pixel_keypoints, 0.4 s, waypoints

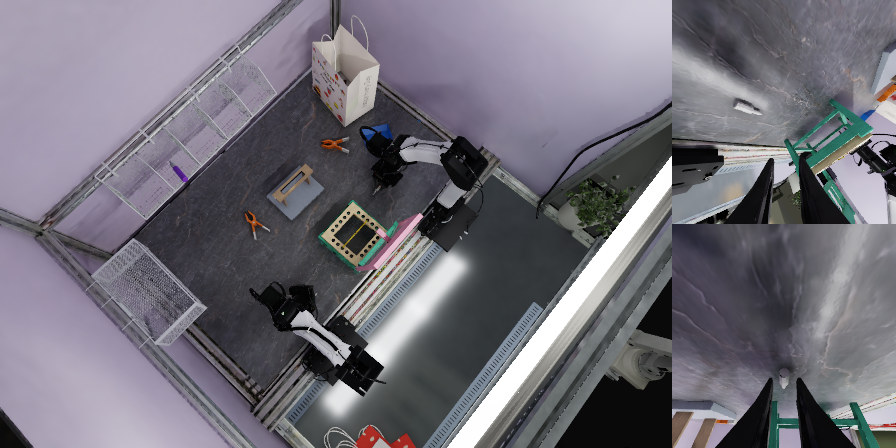R 160 -140 1571, -21 47 86, 75 64 -17, 23. L -81 218 1391, 29 -23 93, -14 -97 -20, 24. Camera 1498, 0 -27 -96

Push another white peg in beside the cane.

R554414500540438499547447501 L457630503463609512474628501
